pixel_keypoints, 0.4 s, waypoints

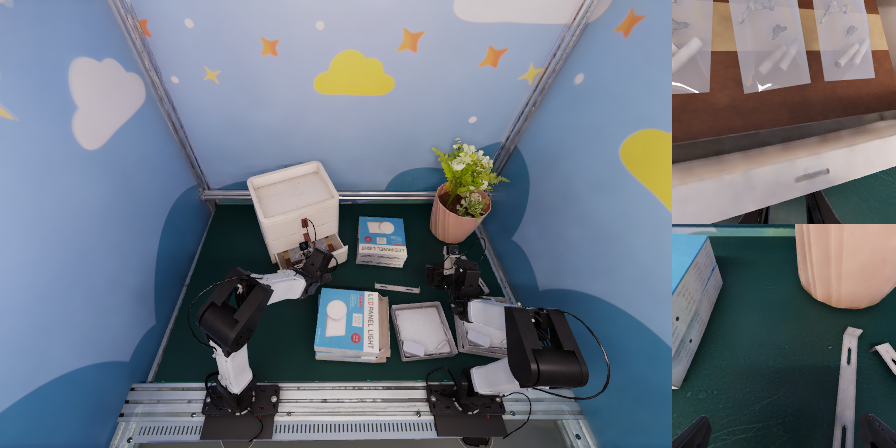R 366 153 953, 3 -29 96, 100 0 -3, 93. L -67 170 981, 5 1 100, 94 -33 -4, 24. Camera 897, 1 -65 -76

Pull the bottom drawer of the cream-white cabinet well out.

L477580499486569499477574499
